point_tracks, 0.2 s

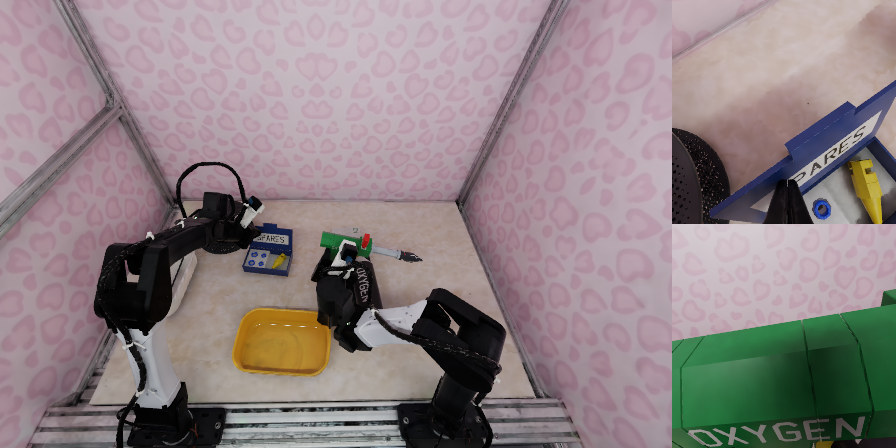R 2 71 771, 8 -73 68, 94 28 19, 45. L -254 29 943, 44 7 89, 76 49 -42, 2. Camera 828, 3 -66 -75
0: (332.9, 291.2, 0.689)
1: (325.2, 247.7, 0.765)
2: (348.2, 254.2, 0.777)
10: (228.6, 231.1, 0.835)
11: (259.5, 234.7, 0.938)
12: (255.0, 231.2, 0.947)

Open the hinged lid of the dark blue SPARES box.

0: (332.9, 291.1, 0.689)
1: (333.2, 249.9, 0.769)
2: (340.4, 251.9, 0.773)
10: (224.7, 227.0, 0.813)
11: (256.8, 231.6, 0.916)
12: (252.5, 228.2, 0.925)
